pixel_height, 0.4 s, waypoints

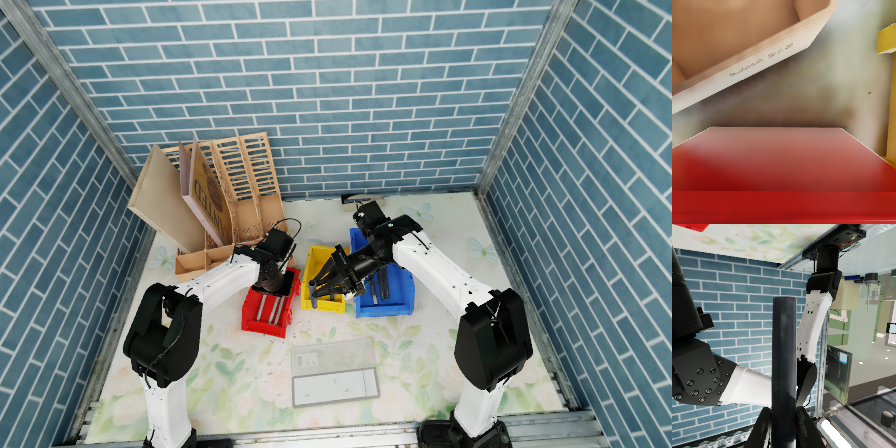R -53 629 322, -88 24 -41, 42 1 -91, 14. L -174 857 439, 5 97 23, 98 0 -19, 5. Camera 888, -2 79 62, 100 2 0

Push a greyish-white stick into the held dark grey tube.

R316289259500500500486 L281291024499501499499
